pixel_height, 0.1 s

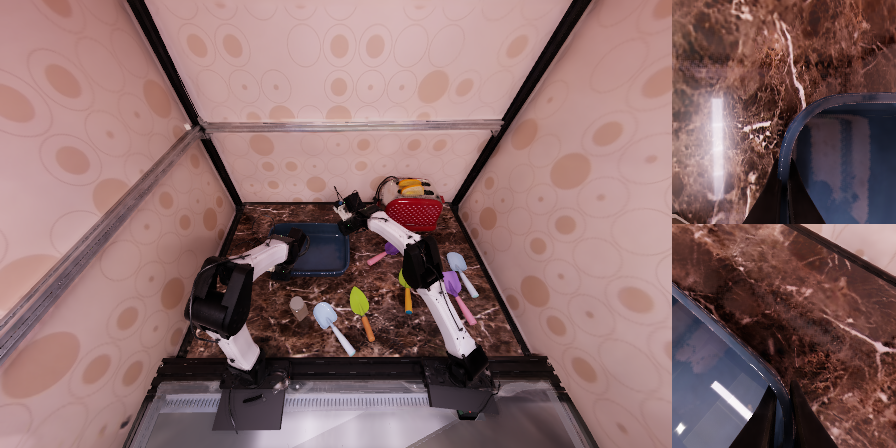R 33 742 590, -36 84 40, 80 6 59, 12. L -225 742 370, -41 90 14, 2 -15 99, 3. Camera 798, 0 77 64, 100 0 0

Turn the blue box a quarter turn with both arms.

R341230055497498506488 L276275055497497501497
